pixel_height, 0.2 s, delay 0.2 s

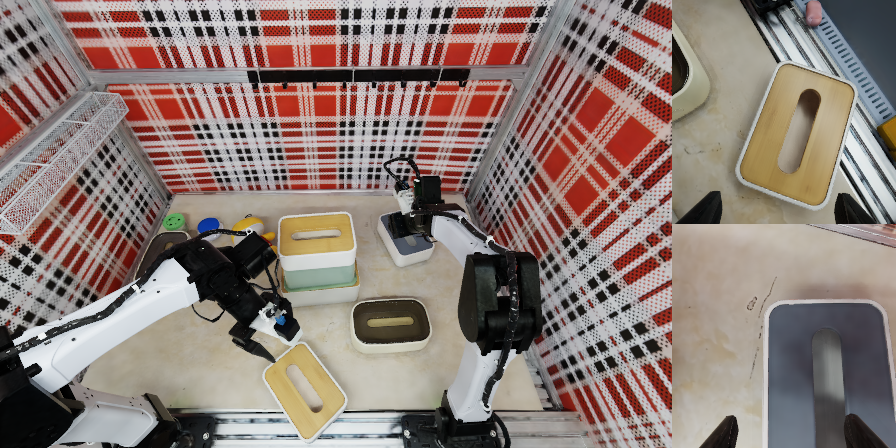R 187 668 553, -18 80 58, 95 -1 31, 63. L -113 603 194, 51 79 -33, -52 -2 -85, 63. Camera 795, 0 77 64, 100 1 0

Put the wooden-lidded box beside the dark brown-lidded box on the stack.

R401224128500500500501 L280366158498521492501
